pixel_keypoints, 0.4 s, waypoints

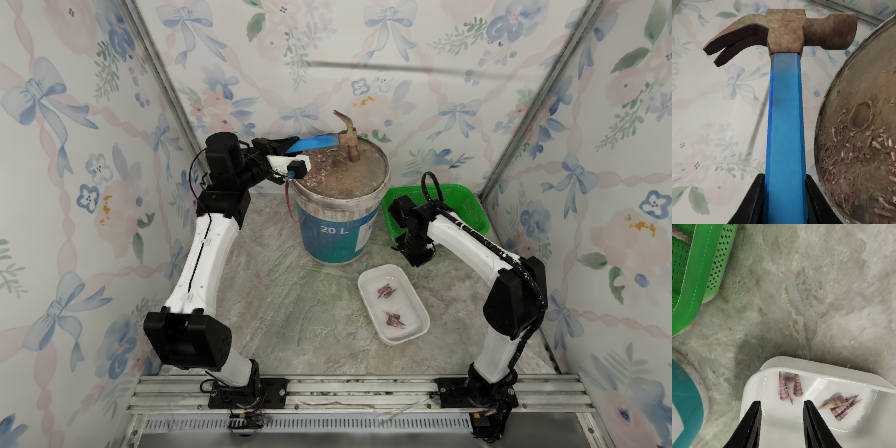R 233 108 857, 12 51 85, 51 70 -49, 30. L -97 -186 672, 69 -55 47, 19 76 62, 25. Camera 884, 1 -63 -78

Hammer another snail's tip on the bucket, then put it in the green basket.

R565556487559567492571589485 L419419500461391489458379511
